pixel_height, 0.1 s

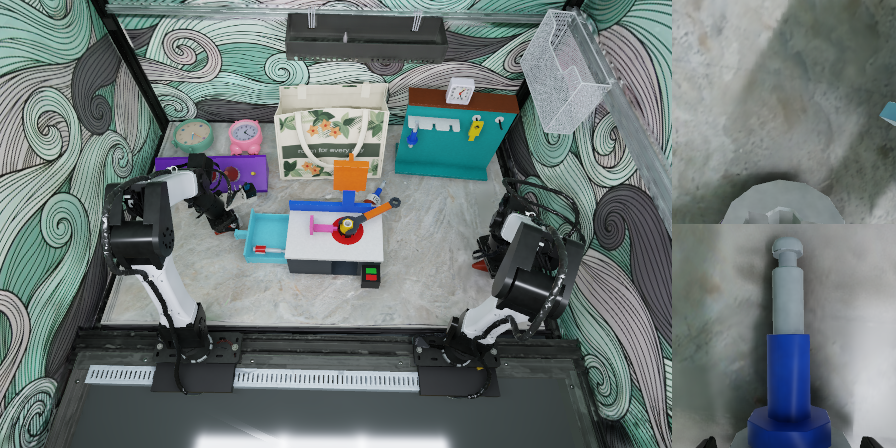R 436 905 415, 25 97 5, 15 1 -99, 65. L -283 903 543, 26 95 14, 49 -1 -87, 45. Camera 931, 1 86 51, 100 -1 0

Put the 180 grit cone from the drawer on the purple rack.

R494264026500500500460 L232221029500500500530
